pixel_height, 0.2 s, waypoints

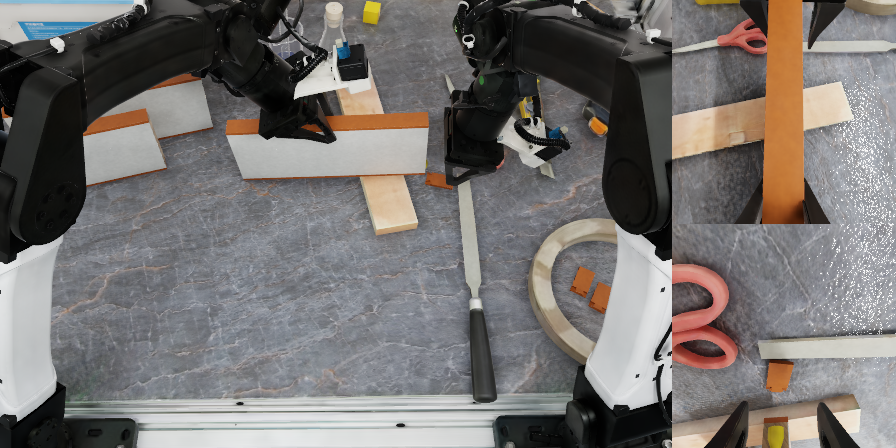R 175 676 488, -15 99 0, -9 -2 -100, 47. L -2 616 498, 63 78 0, -2 1 -100, 22. Camera 727, 2 87 50, 100 -2 0

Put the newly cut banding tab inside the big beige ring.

R446172023503504502499 L318146084492498509478
